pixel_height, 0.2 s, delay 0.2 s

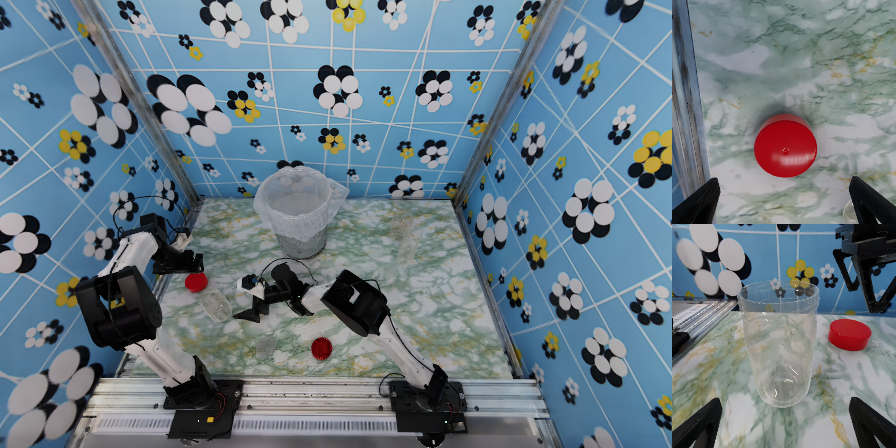R -306 825 358, -98 17 -13, -13 2 99, 92. L -491 797 455, 0 98 19, 100 -1 2, 92. Camera 887, 0 78 63, 100 0 0

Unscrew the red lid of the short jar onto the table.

R239301074501497499500 L187270090500500501501
